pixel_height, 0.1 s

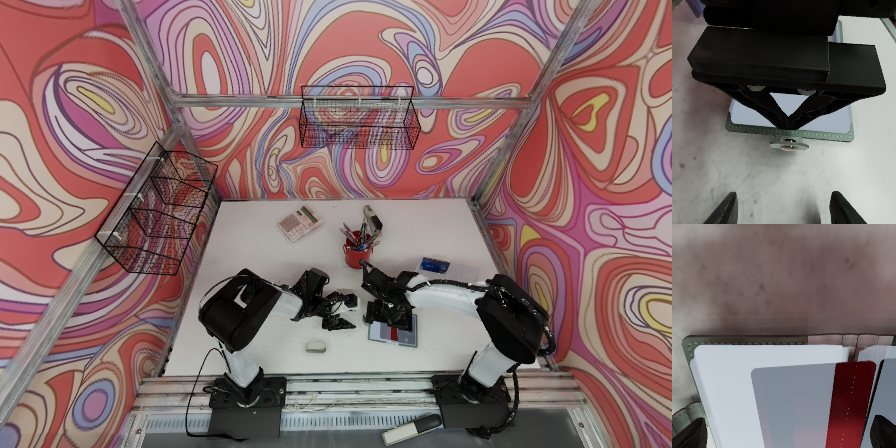R 160 866 306, -4 100 -1, 98 4 -19, 89. L 55 861 322, 84 54 -7, -7 -3 -100, 50. Camera 888, 0 77 63, 100 -1 0

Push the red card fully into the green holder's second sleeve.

R385324022500500500494 L352318027500500500501
